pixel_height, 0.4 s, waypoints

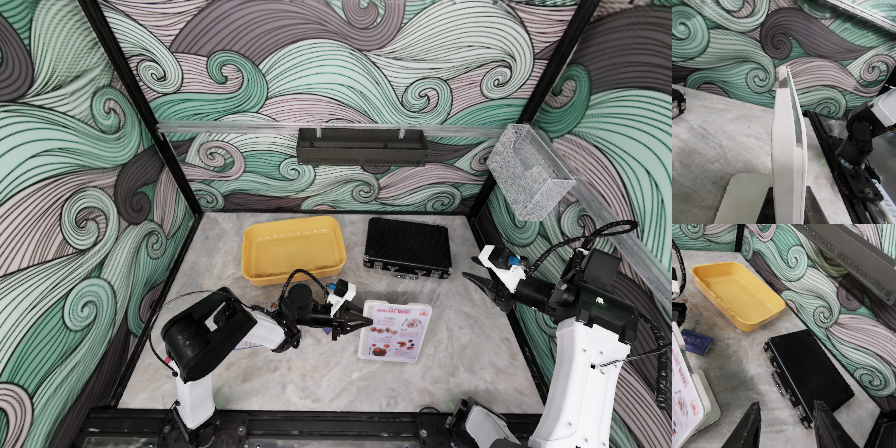R 298 507 330, -60 39 70, 60 -37 71, 36. L 87 694 297, 100 3 -7, -5 -31 -95, 14. Camera 852, 1 74 67, 100 -1 0

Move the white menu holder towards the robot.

R473268344500500500501 L366321152501499497514
